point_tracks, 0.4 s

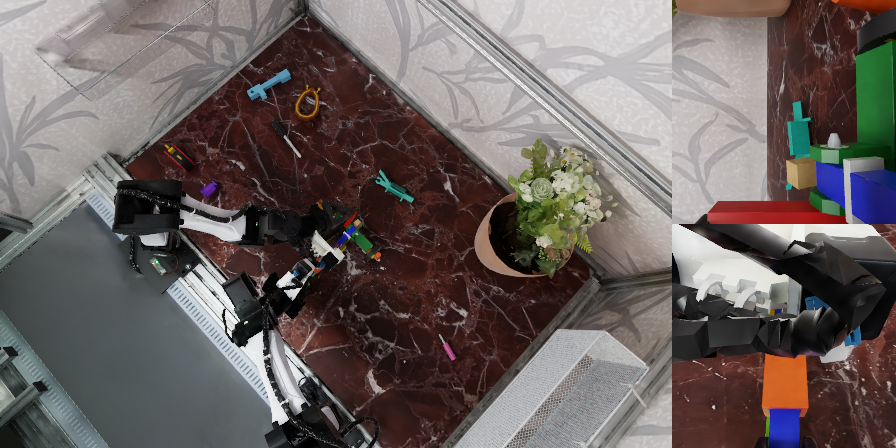R -74 128 1050, 54 -41 73, 73 67 -16, 14. L 22 -11 1081, 91 -17 37, -26 46 85, 62. Camera 1166, 0 -21 -98
0: (272.2, 305.3, 0.962)
1: (299.7, 272.8, 1.053)
2: (309.9, 282.6, 1.047)
10: (298.6, 228.1, 1.036)
11: (340.4, 227.2, 1.116)
12: (349.6, 211.6, 1.046)

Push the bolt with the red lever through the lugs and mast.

0: (271.8, 305.5, 0.962)
1: (301.3, 275.0, 1.052)
2: (307.4, 280.8, 1.049)
10: (301.6, 224.0, 1.026)
11: (343.3, 222.9, 1.098)
12: (349.3, 213.9, 1.067)
